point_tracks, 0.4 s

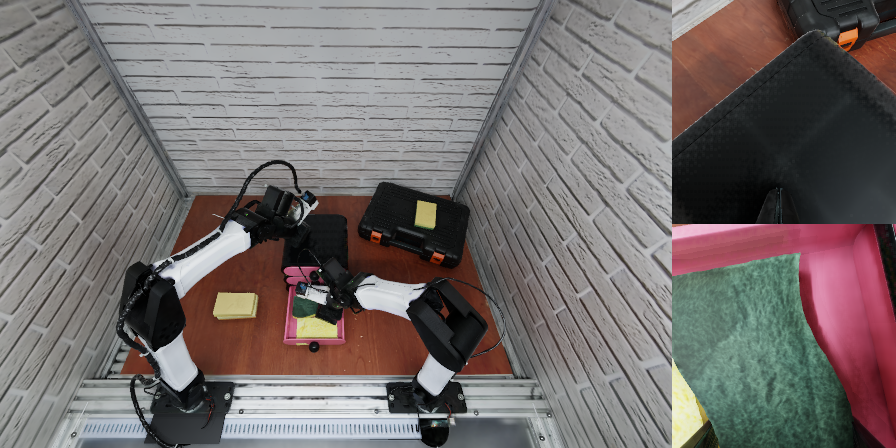R -41 253 883, -42 42 81, 22 -81 54, 69. L -91 20 860, 45 9 89, 73 53 -43, 0. Camera 882, 1 -63 -78
0: (339.5, 297.1, 0.786)
1: (319.3, 319.3, 0.859)
2: (326.3, 291.7, 0.907)
10: (281.4, 227.4, 0.753)
11: (308.3, 232.2, 0.855)
12: (303.8, 228.7, 0.864)

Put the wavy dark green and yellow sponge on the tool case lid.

0: (339.6, 297.4, 0.786)
1: (320.3, 315.6, 0.865)
2: (325.3, 295.8, 0.899)
10: (281.8, 229.8, 0.765)
11: (306.9, 236.0, 0.869)
12: (302.3, 232.5, 0.878)
